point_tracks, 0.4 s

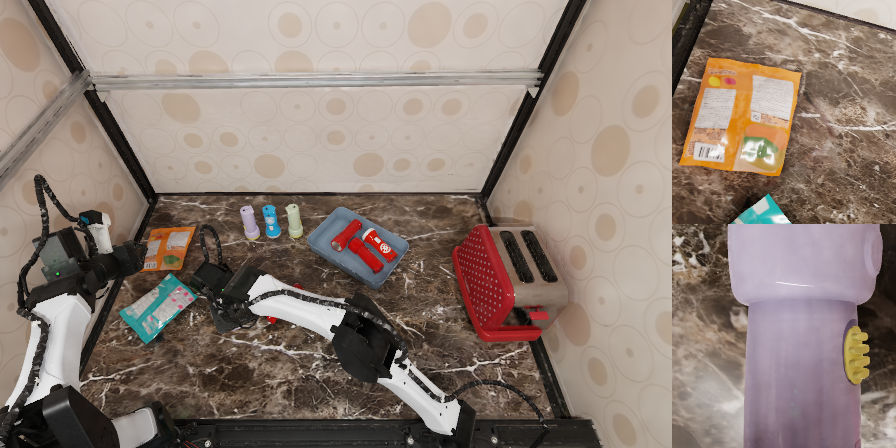R -248 229 858, -31 44 84, 85 -27 46, 41. L -472 64 807, -2 -24 97, 97 -24 -4, 59. Camera 885, 0 -64 -77
0: (237.8, 306.1, 0.757)
1: (221.6, 323.3, 0.844)
2: (246.0, 313.4, 0.872)
10: (96.4, 271.5, 0.691)
11: (146.2, 247.8, 0.806)
12: (113.5, 255.9, 0.809)

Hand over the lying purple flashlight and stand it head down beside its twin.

0: (248.1, 287.6, 0.740)
1: (224.5, 311.1, 0.812)
2: (242.3, 308.2, 0.835)
10: (118.5, 289.3, 0.677)
11: (165.5, 262.7, 0.792)
12: (129.1, 261.9, 0.788)
